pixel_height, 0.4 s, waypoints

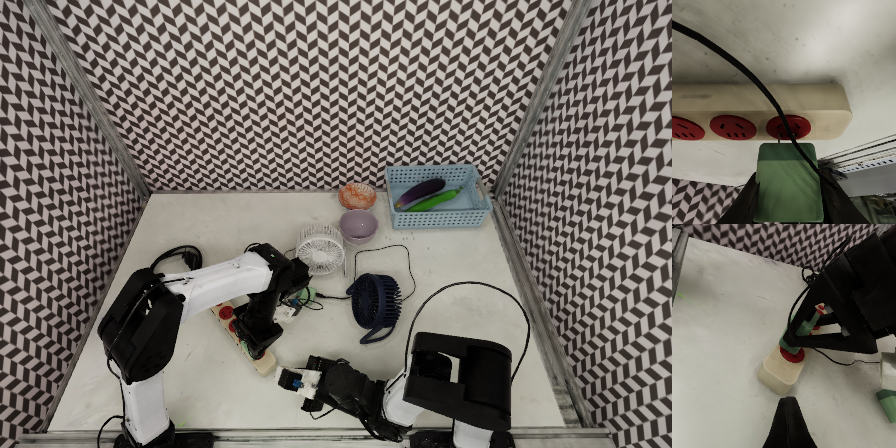R -112 803 256, -84 33 42, 30 -36 88, 0. L -199 800 308, -31 91 -28, 67 0 -74, 40. Camera 875, -1 77 64, 100 1 0

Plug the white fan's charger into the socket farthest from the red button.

R288371073500500500500 L251347069499501501460
